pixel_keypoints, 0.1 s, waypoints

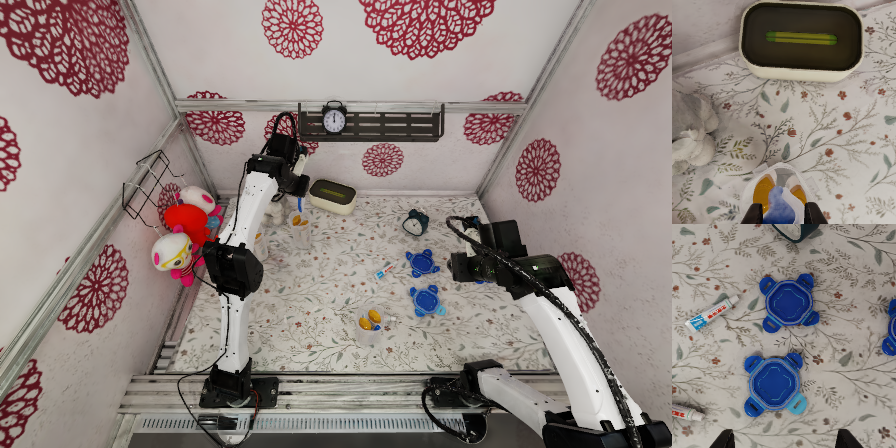R 320 104 717, -5 8 100, 100 -6 6, 46. L -116 -113 896, 19 9 98, 94 27 -21, 20. Camera 879, 0 -64 -77

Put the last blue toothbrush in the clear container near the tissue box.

R651565500610561499637559500 L451432498470445499460442497
